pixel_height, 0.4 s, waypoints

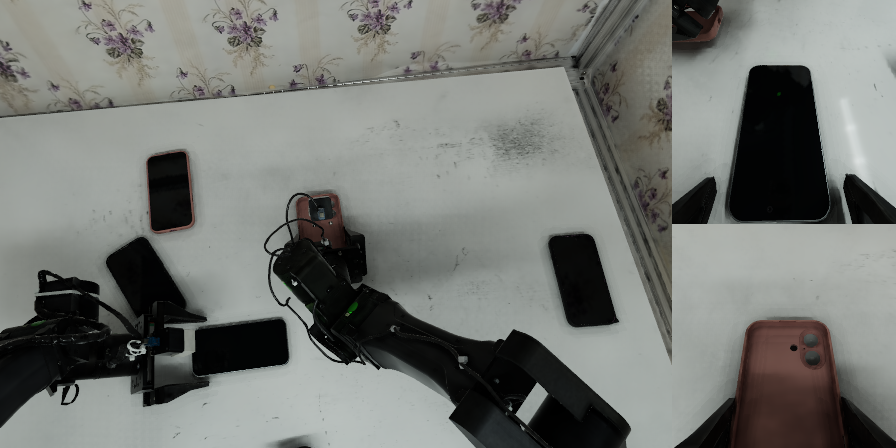R -25 735 269, -11 60 79, 99 0 14, 75. L -211 739 89, 81 58 11, 13 1 -99, 92. Camera 761, 0 93 37, 100 0 0

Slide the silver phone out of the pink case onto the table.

R324243006500502499481 L187346082502501504501
